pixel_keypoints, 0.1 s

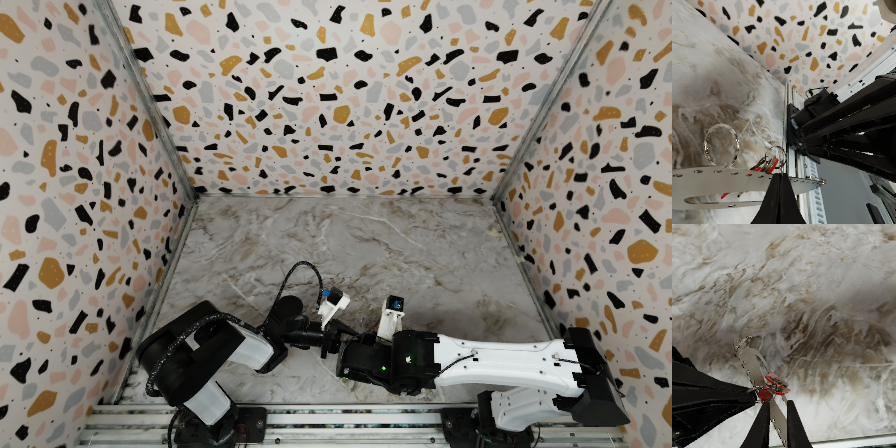R 94 260 720, -5 4 100, 97 23 4, 13. L 55 269 751, 99 14 5, 4 12 -99, 2. Camera 875, 2 -64 -76

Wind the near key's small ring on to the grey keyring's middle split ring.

R550702507534664506545668506 L473658494524665500524660491
